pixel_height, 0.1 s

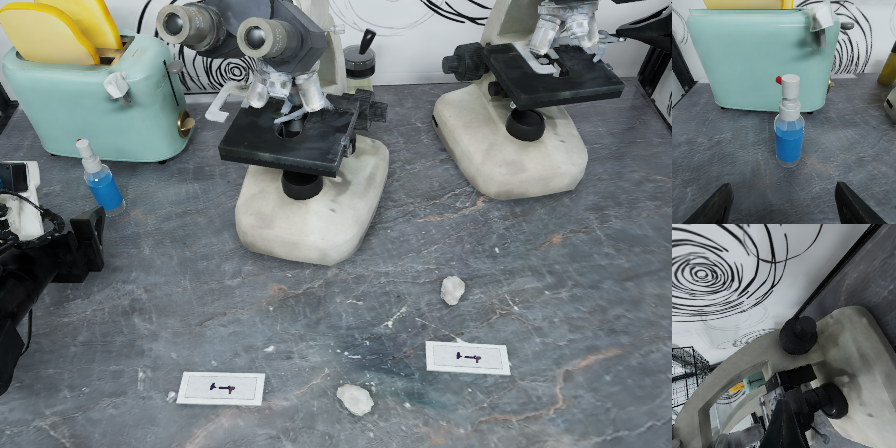R 386 358 661, -66 43 61, 35 90 -26, 0. L -341 477 440, 4 23 97, 100 -1 -4, 72. Camera 553, -1 75 66, 100 2 0

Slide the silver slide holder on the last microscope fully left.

R604039184495491498501 L068216076500500500500
